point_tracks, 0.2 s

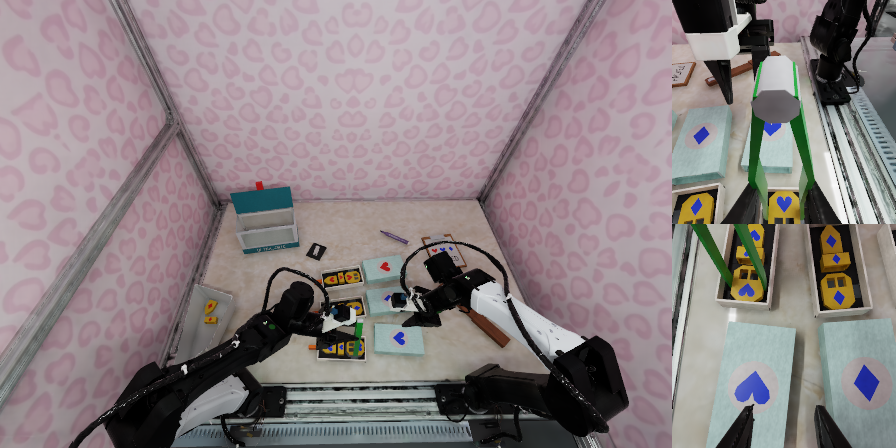R 197 265 799, -56 55 62, -5 -77 64, 40. L 45 279 728, 92 26 28, -3 77 -64, 32. Camera 893, 0 -64 -77
0: (438.0, 300.6, 0.725)
1: (407.2, 327.3, 0.780)
2: (402.8, 306.6, 0.818)
10: (309.4, 323.8, 0.694)
11: (353.4, 341.7, 0.711)
12: (353.1, 321.5, 0.744)

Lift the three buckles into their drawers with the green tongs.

0: (438.0, 300.6, 0.725)
1: (407.2, 327.2, 0.779)
2: (402.7, 306.7, 0.818)
10: (308.5, 324.7, 0.694)
11: (352.5, 340.4, 0.714)
12: (352.3, 324.1, 0.741)
